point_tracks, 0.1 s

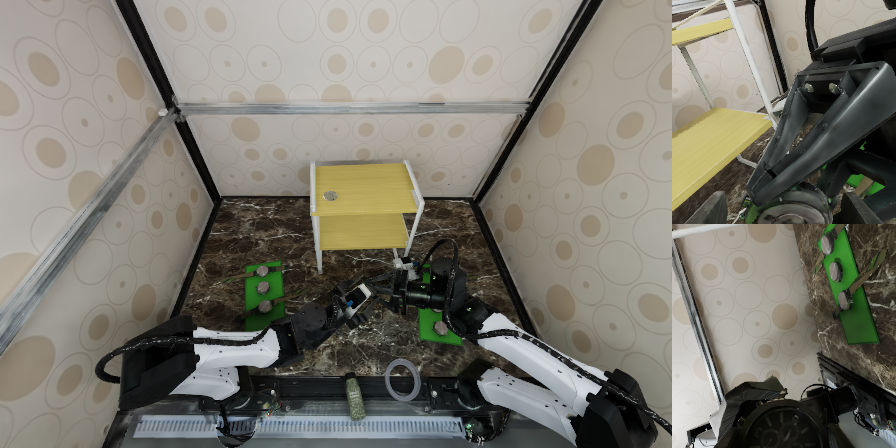R 93 165 705, -93 -5 36, 19 79 59, 44. L 79 166 698, 76 -48 43, 62 75 -25, 62. Camera 876, 1 -64 -77
0: (420.9, 294.7, 0.662)
1: (370.7, 280.0, 0.686)
2: (373.5, 296.2, 0.724)
10: (330.9, 319.1, 0.646)
11: (377.7, 302.4, 0.687)
12: (356.9, 276.4, 0.708)

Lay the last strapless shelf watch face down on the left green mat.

0: (420.9, 294.7, 0.662)
1: (370.9, 280.6, 0.687)
2: (373.3, 295.6, 0.722)
10: (330.5, 319.3, 0.649)
11: (376.5, 302.0, 0.692)
12: (356.8, 277.4, 0.711)
